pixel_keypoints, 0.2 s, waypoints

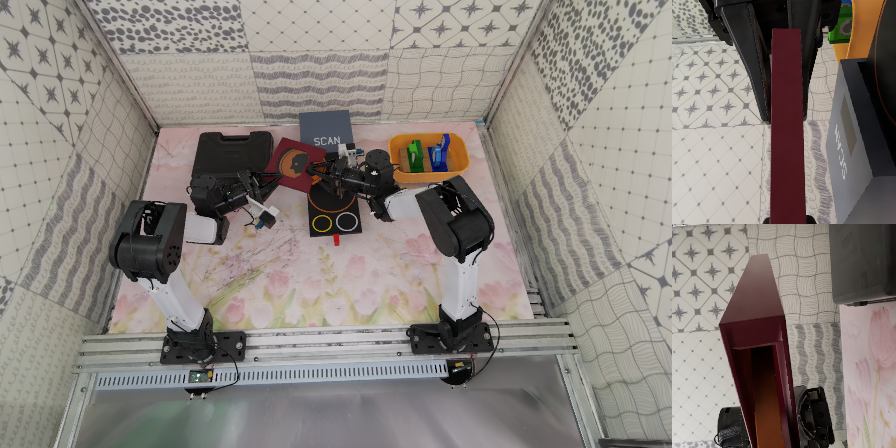R -60 -139 948, -95 -25 19, 3 55 84, 16. L -153 -118 939, 87 -44 24, -3 44 90, 13. Camera 941, 0 -49 -87

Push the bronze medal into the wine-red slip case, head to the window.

R523439506479414499480431508 L399461503442436498441429511
